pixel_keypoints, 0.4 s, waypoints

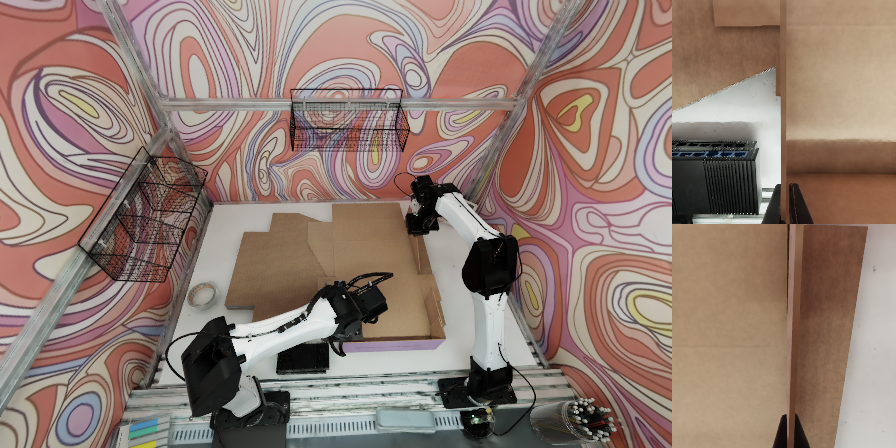R 283 35 984, -2 49 87, 100 -1 4, 2. L 10 291 753, -4 46 89, 100 -1 5, 4. Camera 887, 1 -64 -77

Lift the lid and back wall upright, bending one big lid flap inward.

R592487475579506487582505486 L506650500507658500500658500
